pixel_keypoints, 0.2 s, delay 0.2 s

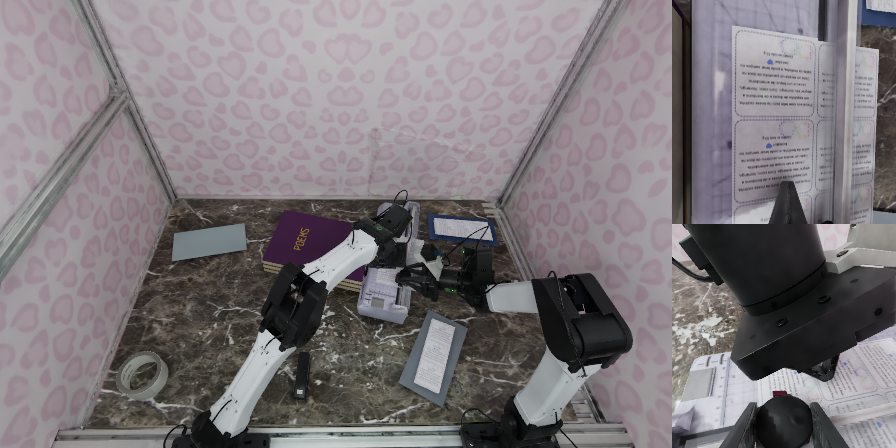R 186 134 928, -87 -7 49, 40 -68 61, 38. L 158 107 982, 32 33 89, 94 1 -34, 0. Camera 889, 3 -65 -76

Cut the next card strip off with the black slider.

R617527595572532591575515586 L542552510554570509547569508
